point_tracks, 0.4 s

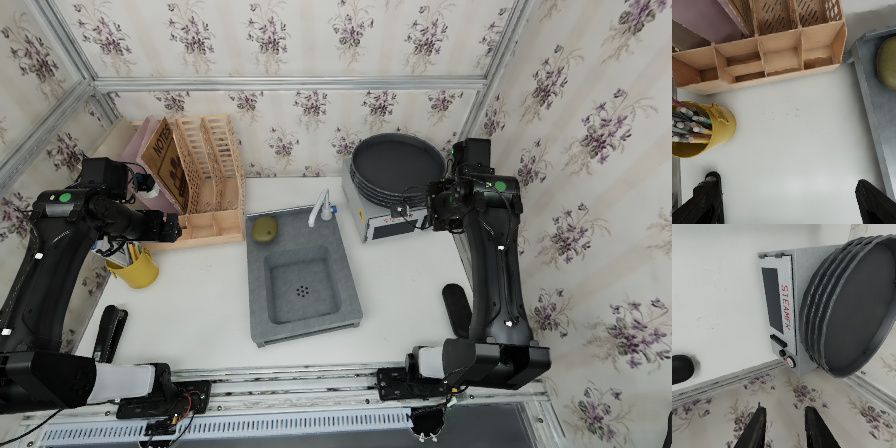R 218 -31 707, -7 7 100, -10 -99 6, 24. L -413 20 715, -2 19 98, 100 0 2, 87. Camera 844, 2 -62 -78
0: (454.5, 203.4, 0.588)
1: (432.2, 219.9, 0.706)
2: (429.9, 201.0, 0.708)
10: (123.8, 222.3, 0.597)
11: (181.1, 232.6, 0.715)
12: (134.6, 232.6, 0.714)

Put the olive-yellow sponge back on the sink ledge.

0: (456.8, 208.0, 0.579)
1: (433.2, 223.7, 0.697)
2: (430.7, 204.2, 0.699)
10: (123.8, 222.3, 0.597)
11: (181.3, 232.7, 0.715)
12: (134.5, 232.6, 0.714)
